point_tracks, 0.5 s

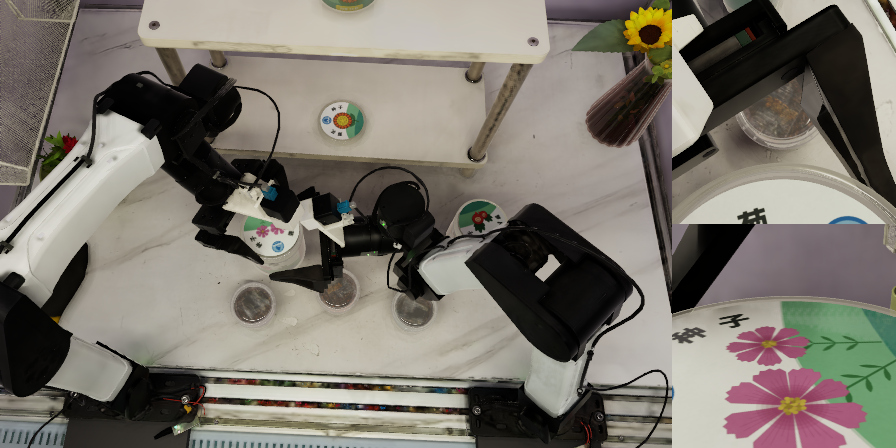R -83 27 761, -100 9 -2, -9 -92 38, 91. L -86 9 715, 57 56 61, -47 82 -32, 82. Camera 868, 0 -36 -93
0: (362.0, 235.7, 0.763)
1: (279.7, 281.1, 0.740)
2: (275.8, 207.7, 0.783)
10: (207.0, 175.2, 0.642)
11: (251.3, 263.0, 0.698)
12: (290.4, 199.5, 0.731)

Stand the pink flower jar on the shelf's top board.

0: (359.5, 236.0, 0.763)
1: (277.6, 282.7, 0.740)
2: (272.9, 208.2, 0.782)
10: (206.9, 175.3, 0.642)
11: (259.4, 249.9, 0.705)
12: (282.9, 211.8, 0.724)
